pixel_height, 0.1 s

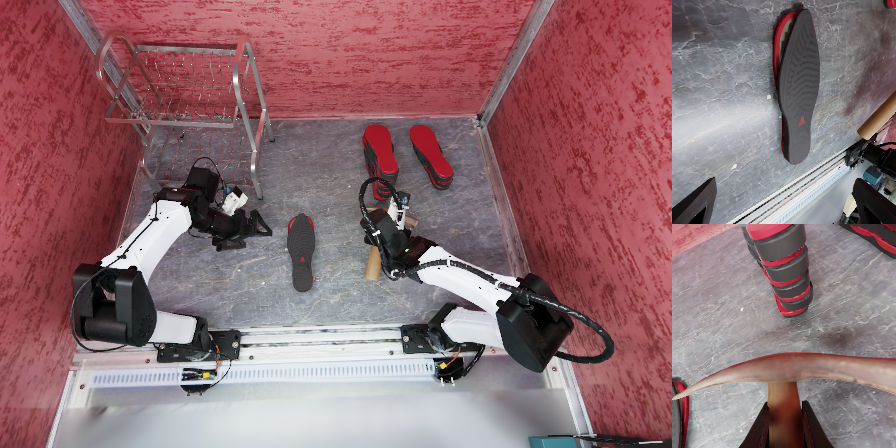R 132 846 435, -2 66 75, 95 24 -19, 23. L -201 828 384, 60 80 4, 79 -61 6, 94. Camera 955, 1 89 46, 100 -1 0

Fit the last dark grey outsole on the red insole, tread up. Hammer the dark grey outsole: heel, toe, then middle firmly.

R403225083472490480479 L264238120496493539501
